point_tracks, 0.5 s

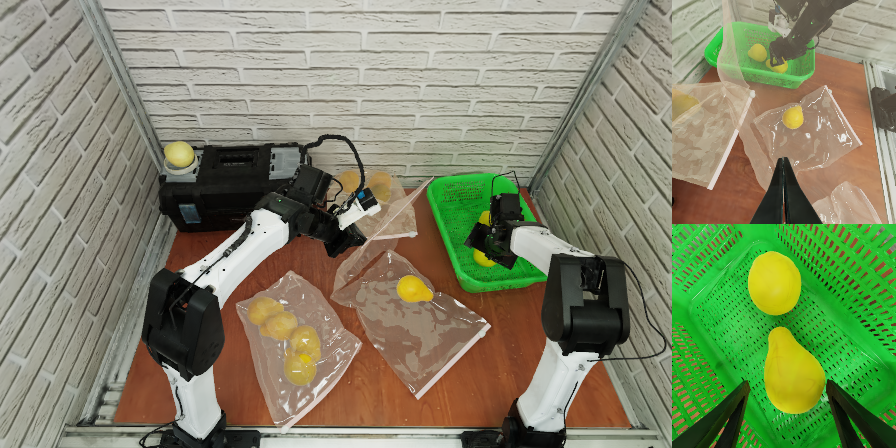R 406 67 1008, 16 19 97, 84 48 -24, 80. L 56 36 830, 74 28 61, 28 69 -66, 0. Camera 887, 0 -63 -77
0: (499.2, 242.6, 0.892)
1: (470.4, 239.7, 1.020)
2: (505.5, 258.3, 0.996)
10: (319.5, 225.2, 0.757)
11: (363.0, 243.7, 0.823)
12: (360.0, 237.1, 0.837)

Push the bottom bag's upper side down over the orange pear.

0: (513.0, 236.7, 0.826)
1: (478.9, 234.8, 0.953)
2: (516.7, 254.3, 0.932)
10: (343.6, 248.8, 0.739)
11: (380.1, 264.6, 0.819)
12: (375.9, 257.7, 0.832)
